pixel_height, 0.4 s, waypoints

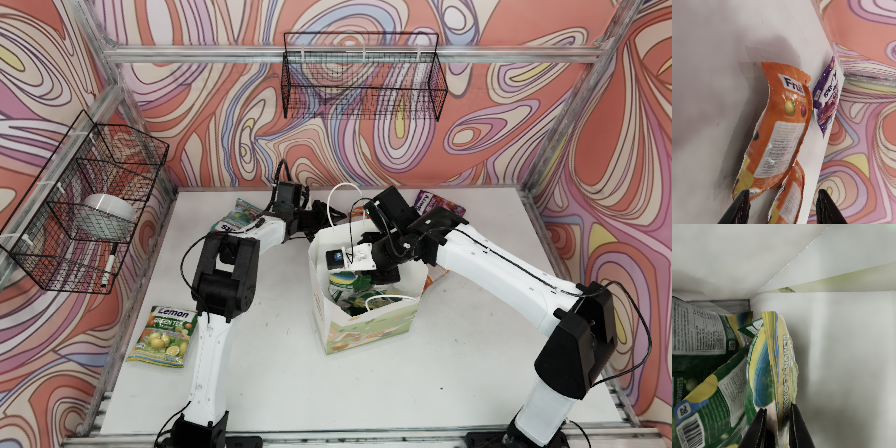R 49 677 438, -45 86 23, -16 -33 93, 11. L 8 807 676, 79 48 38, 42 -87 24, 39. Camera 880, 0 77 64, 100 0 0

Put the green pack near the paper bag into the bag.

R362279167492503492498 L339222073500500500501
